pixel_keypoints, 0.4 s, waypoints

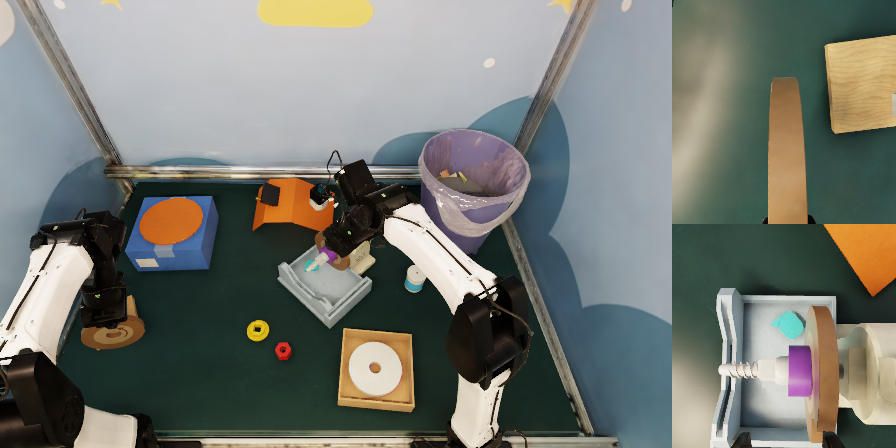R -1 37 857, -39 29 88, 69 -54 48, 31. L -440 191 763, -23 69 69, -35 -72 60, 12. Camera 882, 2 -64 -76

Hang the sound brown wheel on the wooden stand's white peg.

R524495520498534519511517515 L260581520264631504265644514
